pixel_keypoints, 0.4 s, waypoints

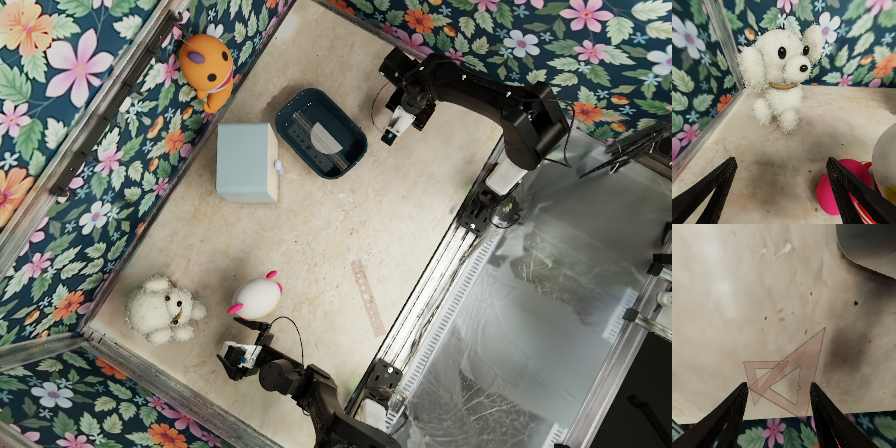R 185 -286 1055, -1 7 100, -82 -57 3, 63. L -255 277 964, -88 -35 33, 40 -91 12, 92. Camera 1088, 0 -10 -99

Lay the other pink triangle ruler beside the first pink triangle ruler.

R578274517580319514559292516 L436705500406636500384705499
